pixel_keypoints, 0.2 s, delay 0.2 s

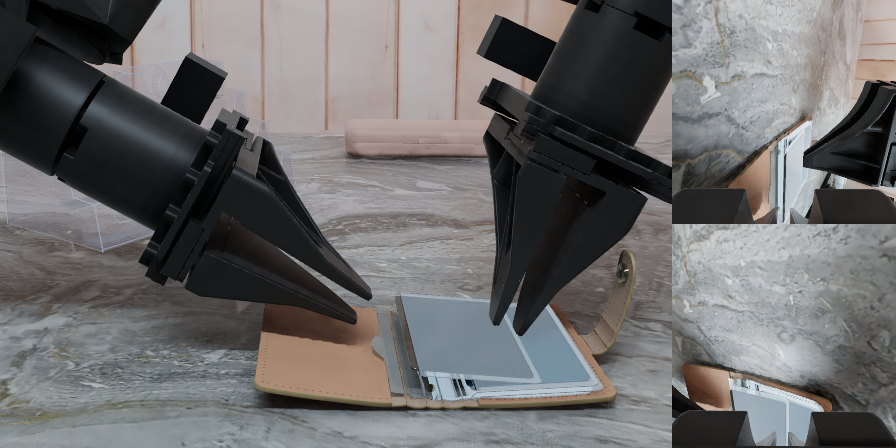R 87 39 432, -41 88 25, 91 39 13, 10. L 2 33 421, 86 47 17, 50 -84 -22, 11. Camera 187, 0 -96 -29

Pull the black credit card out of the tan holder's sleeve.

R811290494656615490721654492 L300433509548562505511655508
